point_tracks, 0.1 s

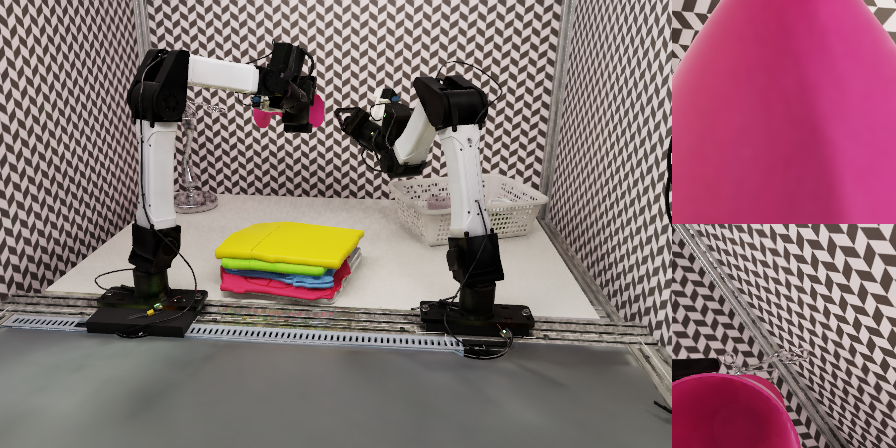R 19 -262 1414, -62 -52 58, 50 32 81, 37. L -67 -279 1427, 29 5 96, 9 -100 3, 83. Camera 541, 0 -94 -34
0: (376.5, 138.1, 1.343)
1: (338.2, 111.2, 1.390)
2: (349.5, 122.1, 1.437)
10: (291.4, 98.3, 1.312)
11: (310.7, 90.3, 1.428)
12: (307.0, 131.6, 1.425)

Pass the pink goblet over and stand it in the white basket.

0: (375.5, 138.0, 1.345)
1: (337.4, 111.0, 1.392)
2: (348.8, 122.0, 1.439)
10: (291.4, 98.5, 1.312)
11: (310.7, 91.5, 1.428)
12: (307.1, 130.7, 1.426)
